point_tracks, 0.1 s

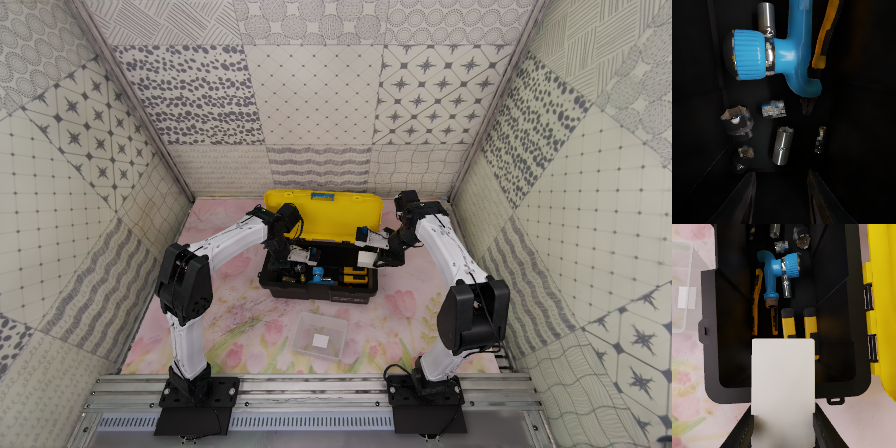R 122 103 809, -45 52 72, 14 -76 63, 37. L -151 145 894, 15 64 75, -9 76 -64, 39. Camera 882, 0 -64 -77
0: (402.5, 239.5, 0.722)
1: (376.6, 267.1, 0.791)
2: (377.4, 250.9, 0.827)
10: (278.6, 247.1, 0.804)
11: (288.2, 276.4, 0.875)
12: (291.7, 260.6, 0.913)

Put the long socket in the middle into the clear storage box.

0: (402.8, 239.6, 0.722)
1: (376.7, 266.4, 0.792)
2: (377.4, 251.6, 0.825)
10: (281.7, 250.1, 0.821)
11: (290.4, 278.7, 0.892)
12: (293.6, 263.5, 0.929)
